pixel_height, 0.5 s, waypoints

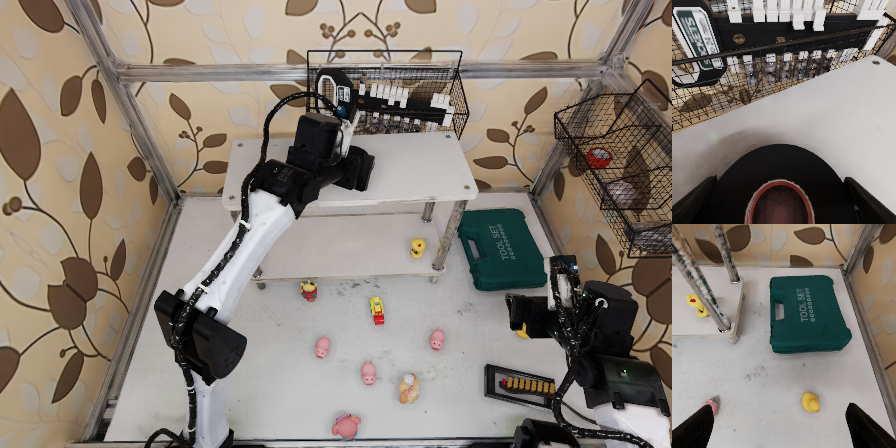R 371 661 361, 0 57 82, 100 0 0, 93. L 19 511 600, 41 47 78, 89 0 -46, 88. Camera 882, -1 77 64, 100 2 0

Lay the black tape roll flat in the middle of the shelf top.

R535298221500500500500 L349164359497500502505
